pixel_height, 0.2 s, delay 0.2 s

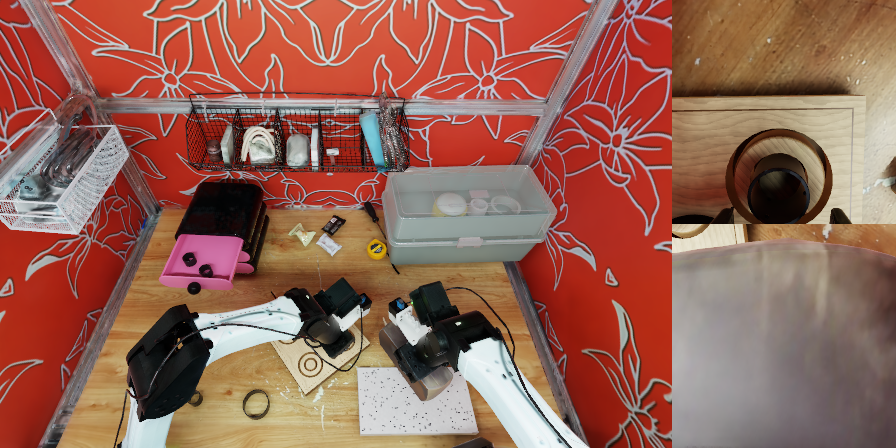R 165 754 277, -13 97 20, 85 0 52, 65. L 3 828 350, 26 95 19, 60 0 -80, 45. Camera 877, 0 75 66, 100 1 0

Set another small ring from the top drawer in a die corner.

R412356124500499500459 L324315127506481493501
